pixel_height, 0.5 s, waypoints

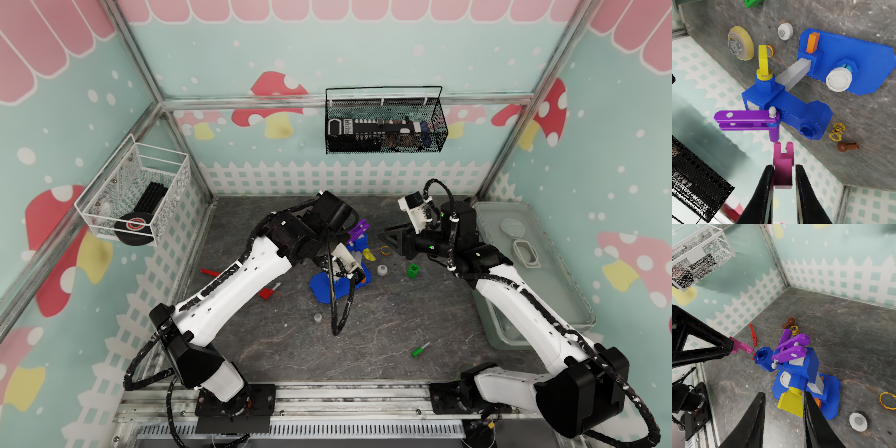R 131 591 443, -80 37 47, 60 39 70, 27. L 0 596 422, 26 79 56, -71 54 -44, 13. Camera 883, 0 78 63, 100 0 0

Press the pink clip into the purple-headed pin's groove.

R387235292500500500501 L342240281505504498487
